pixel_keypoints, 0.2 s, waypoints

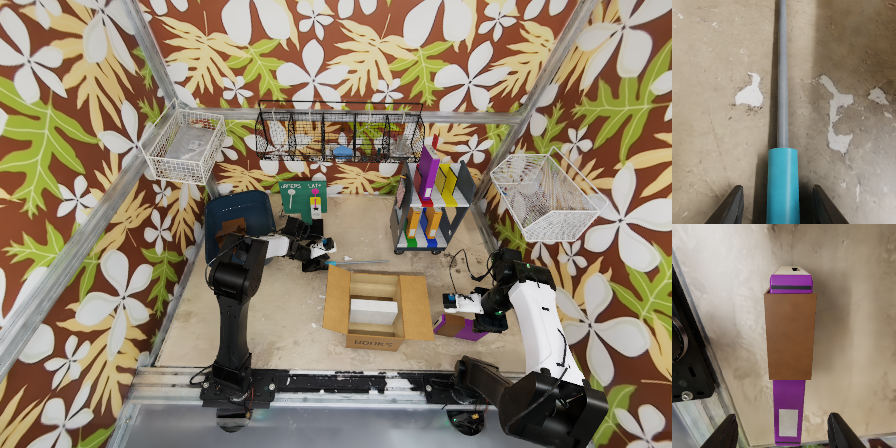R 383 263 751, -4 64 76, 19 -75 64, 52. L -34 142 1003, 74 37 56, 9 78 -63, 40. Camera 880, 1 -63 -77

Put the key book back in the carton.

R657617521639665519635623523 L464542501491566504490548497
